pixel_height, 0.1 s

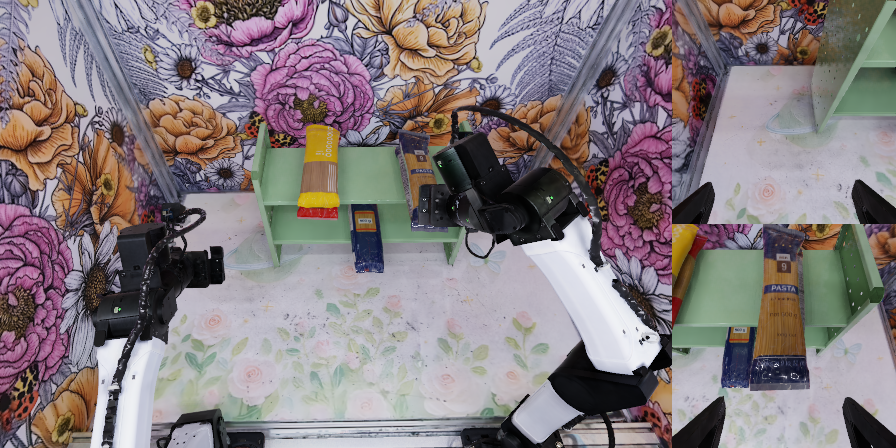R 197 493 464, -2 69 73, 100 1 1, 81. L -274 589 422, -2 57 82, 100 1 2, 94. Camera 894, 0 77 64, 100 0 0

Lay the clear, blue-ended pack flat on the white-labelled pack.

R443204396498500499501 L195253306500500500499
